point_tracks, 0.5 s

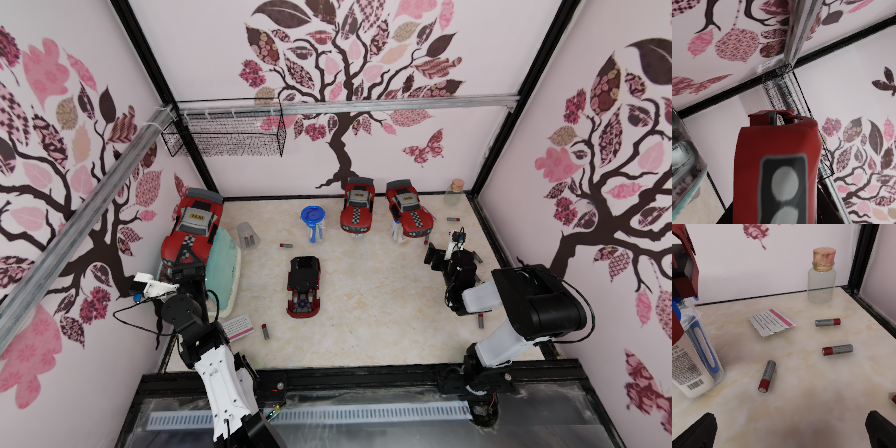R 368 80 913, 15 -53 83, 99 13 -10, 92. L -379 73 681, -36 -82 43, 40 -56 -73, 36. Camera 860, -3 -65 -76
0: (452.5, 271.9, 0.813)
1: (428.3, 245.2, 0.918)
2: (462.4, 250.0, 0.907)
10: (191.6, 298.0, 0.629)
11: (185.2, 247.6, 0.661)
12: (185.3, 258.2, 0.702)

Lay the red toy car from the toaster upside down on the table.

0: (452.5, 271.8, 0.813)
1: (428.4, 245.2, 0.918)
2: (462.4, 249.9, 0.907)
10: (235.4, 299.1, 0.646)
11: (238.9, 249.6, 0.683)
12: (232.2, 251.1, 0.688)
